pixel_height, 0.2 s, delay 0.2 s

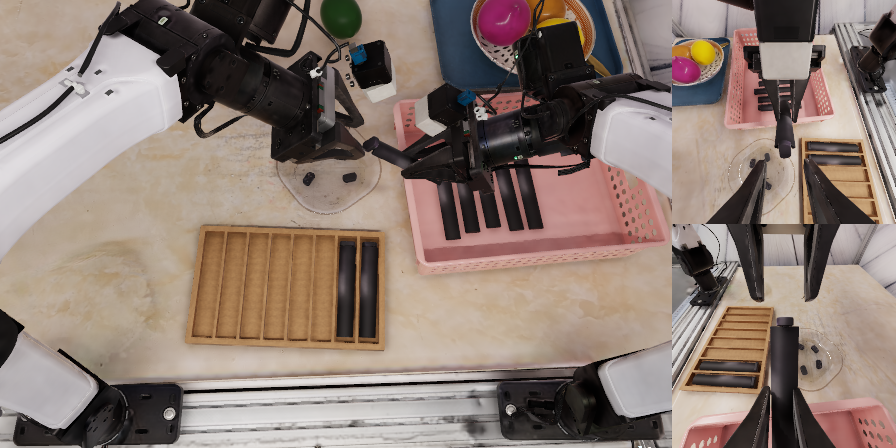R 104 563 299, -87 50 -1, -1 0 100, 20. L 26 502 300, 73 68 0, 1 -2 -100, 33. Camera 710, 1 93 36, 100 -1 0

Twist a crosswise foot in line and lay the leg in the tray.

R413161147500500500480 L355135206500500500501
